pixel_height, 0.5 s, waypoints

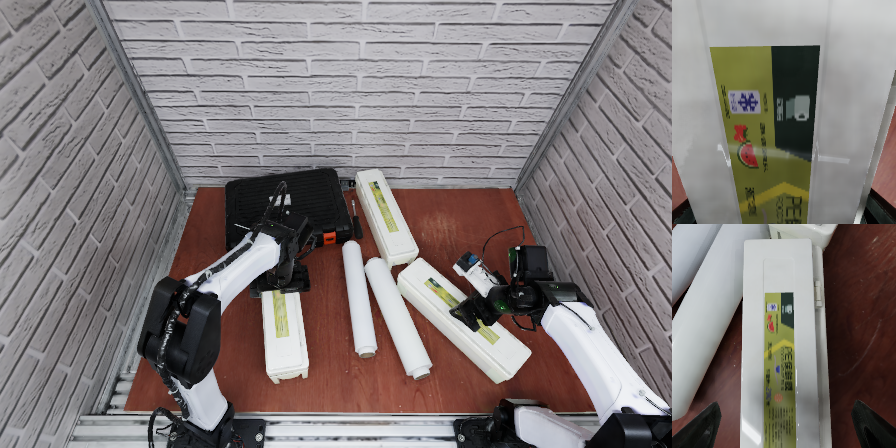R 317 751 373, -35 85 40, 76 0 65, 96. L -130 785 413, -11 99 8, 98 10 19, 87. Camera 885, 1 78 62, 100 -1 0

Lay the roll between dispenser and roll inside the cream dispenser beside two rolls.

R467300134500500500501 L280292093500500500489
